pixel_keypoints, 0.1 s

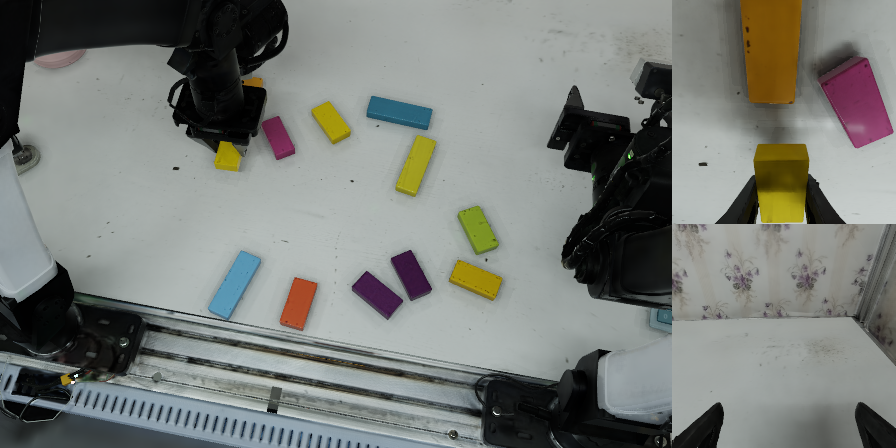R 331 -143 722, 21 -79 58, 98 19 -10, 91. L -139 -103 800, -2 46 89, 99 14 -6, 29. Camera 720, 0 -43 -90

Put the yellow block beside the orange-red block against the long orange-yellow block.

R782432500 L378292514408382513381375514
